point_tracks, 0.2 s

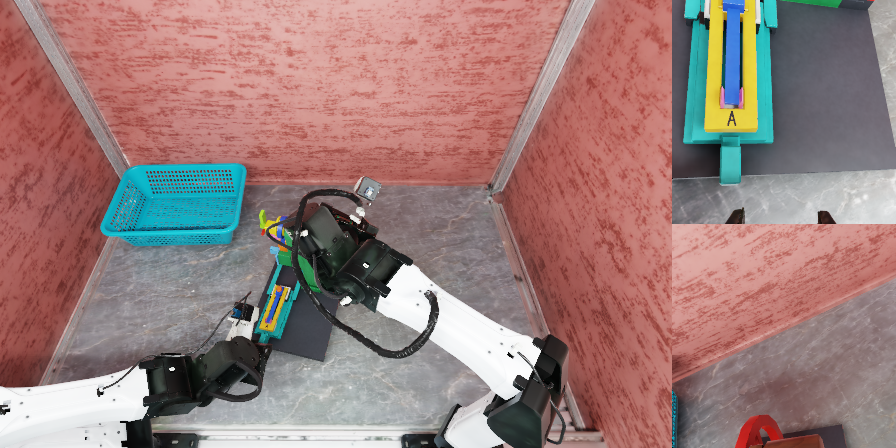R 18 -15 711, 12 -47 88, 90 42 10, 58. L -157 258 799, 34 -6 94, 94 9 -33, 32. Camera 882, 1 -63 -78
0: (338.6, 249.9, 0.606)
1: (326.6, 207.0, 0.707)
2: (364.6, 224.6, 0.715)
10: (225.9, 371.5, 0.687)
11: (271.9, 349.8, 0.790)
12: (250.3, 344.9, 0.808)

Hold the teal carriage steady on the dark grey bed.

0: (340.0, 256.8, 0.628)
1: (323.0, 217.1, 0.730)
2: (356.6, 237.2, 0.746)
10: (227.6, 388.6, 0.700)
11: (265.1, 357.0, 0.812)
12: (242.2, 351.6, 0.820)
